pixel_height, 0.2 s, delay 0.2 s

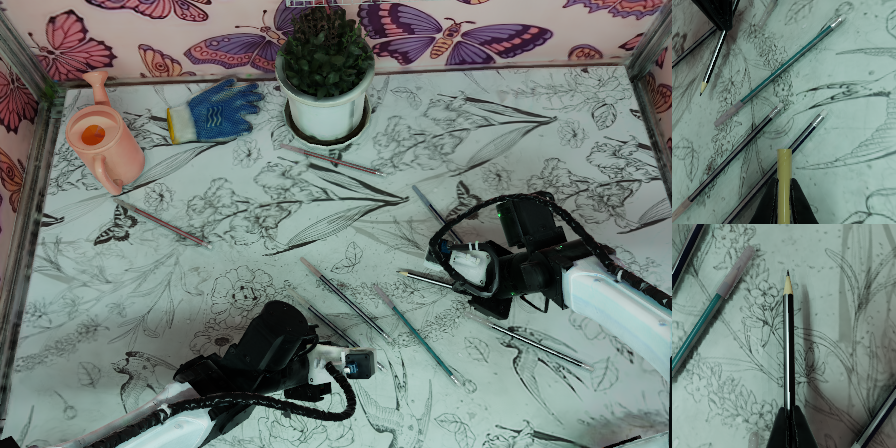R 185 851 284, -45 88 16, 33 0 95, 6. L -3 831 177, 65 69 31, 7 35 -94, 8. Camera 893, -1 91 42, 100 1 0

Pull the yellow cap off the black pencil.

R447278055502497511494 L338364055468503497492
